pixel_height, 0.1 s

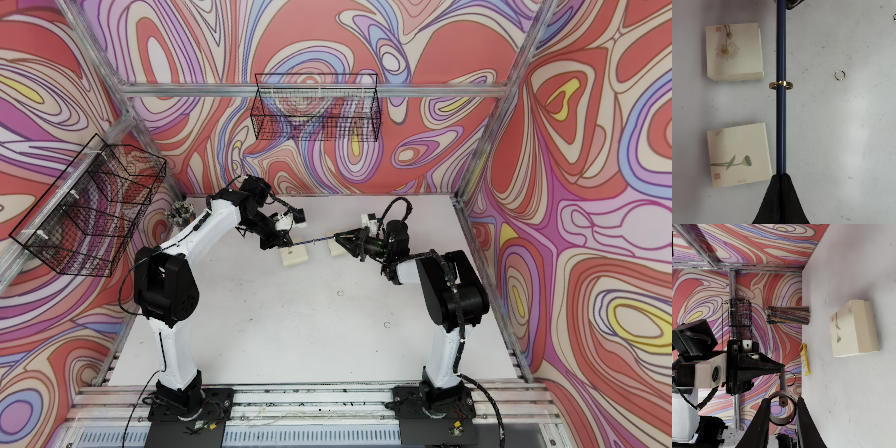R 8 718 532, -93 10 37, 11 99 0, 20. L -145 721 516, 53 84 7, 16 -2 -99, 5. Camera 878, 0 77 63, 100 0 0

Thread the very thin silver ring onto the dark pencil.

R337237160500501500486 L289243157500500500495
